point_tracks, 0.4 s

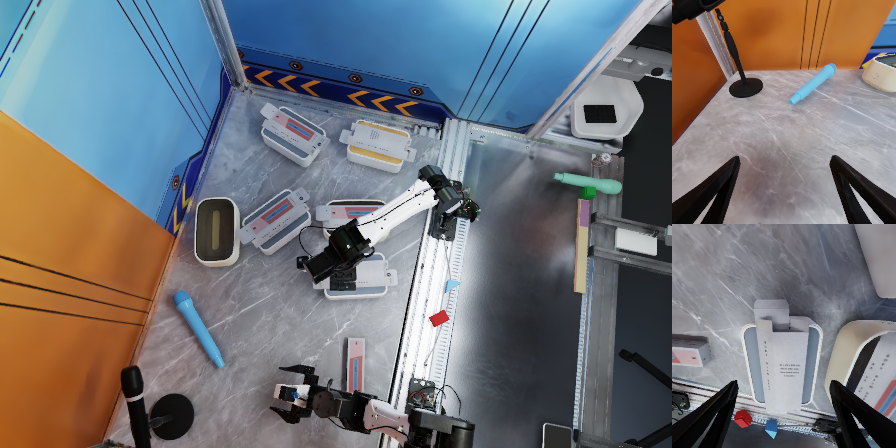R 12 120 1178, -6 32 95, -4 -95 32, 93. L -145 427 1133, -91 -6 41, 20 -93 32, 93. Camera 1299, 0 -29 -96
0: (343.8, 257.6, 1.065)
1: (341.6, 289.4, 1.160)
2: (339.6, 248.3, 1.196)
10: (321.6, 399.0, 1.085)
11: (285.3, 366.1, 1.151)
12: (274.6, 411.7, 1.116)

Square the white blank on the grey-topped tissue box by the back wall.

0: (344.4, 259.5, 1.070)
1: (345.4, 289.2, 1.169)
2: (343.3, 247.9, 1.201)
